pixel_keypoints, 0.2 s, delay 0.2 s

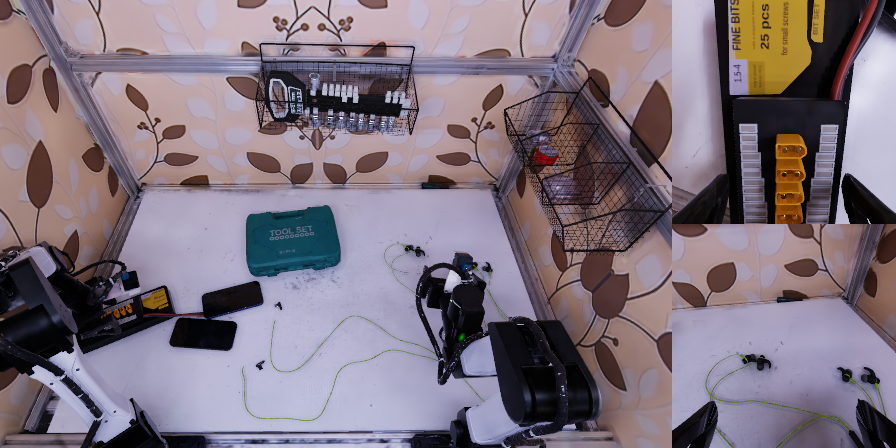R 262 115 926, 10 -57 81, 99 11 -5, 93. L -523 214 926, 23 55 81, 47 67 -58, 78. Camera 895, 1 -64 -77

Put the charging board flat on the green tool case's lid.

L242608505282662507278616502
